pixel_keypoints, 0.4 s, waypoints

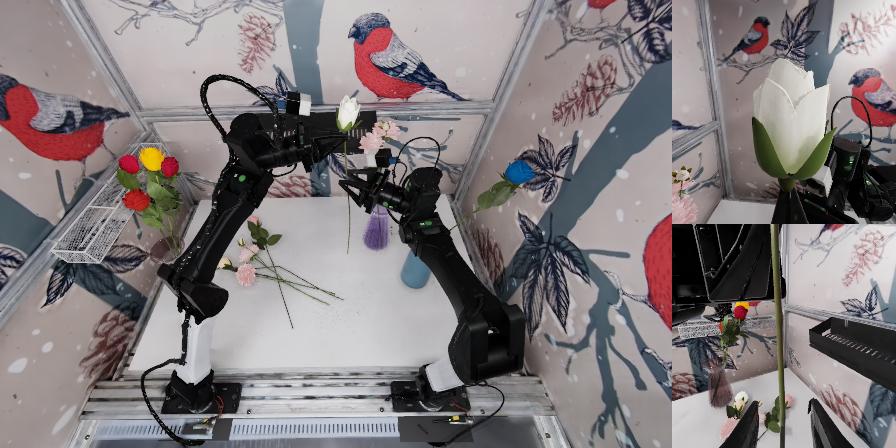R 28 -110 675, -89 -41 23, 46 -69 56, 38. L 11 -182 584, 97 -21 -10, 10 77 -63, 0. Camera 871, -2 -64 -77

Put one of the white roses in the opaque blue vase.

R557461500507442504515424496 L451392500506376500505368500
